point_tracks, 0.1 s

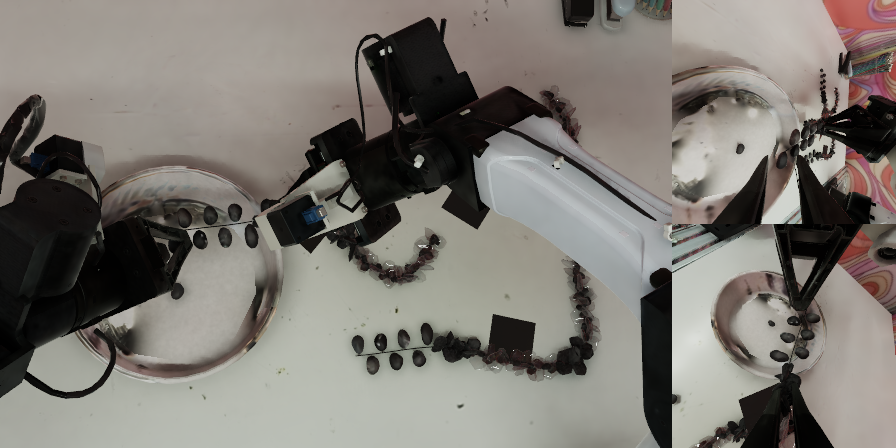R -45 -13 808, -78 30 55, -43 -90 -11, 10. L -148 20 776, 46 -25 85, 78 -33 -53, 27. Camera 853, 7 -35 -94
0: (393.5, 165.3, 0.742)
1: (293.8, 224.2, 0.809)
2: (279.8, 195.1, 0.806)
10: (69.4, 290.1, 0.674)
11: (186.2, 238.2, 0.764)
12: (149.8, 255.0, 0.788)

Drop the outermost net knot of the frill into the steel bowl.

0: (393.5, 165.4, 0.742)
1: (291.6, 219.6, 0.809)
2: (282.1, 200.0, 0.807)
10: (72.6, 290.1, 0.676)
11: (189.0, 238.8, 0.765)
12: (151.6, 256.0, 0.790)
